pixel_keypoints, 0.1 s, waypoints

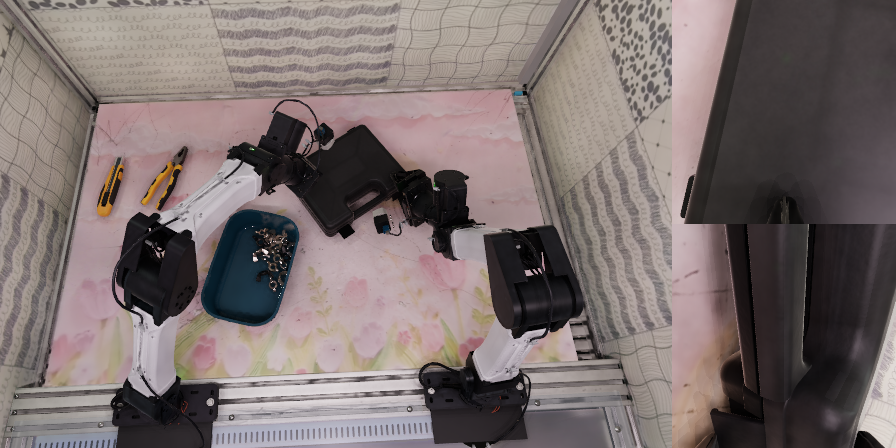R 148 -85 986, -45 -46 77, -31 -73 -61, 69. L -59 -111 958, 34 -3 94, 71 67 -23, 0. Camera 924, 0 -38 -92

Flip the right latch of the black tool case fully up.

R594491507568484508559443521 L450433515475449514470441515
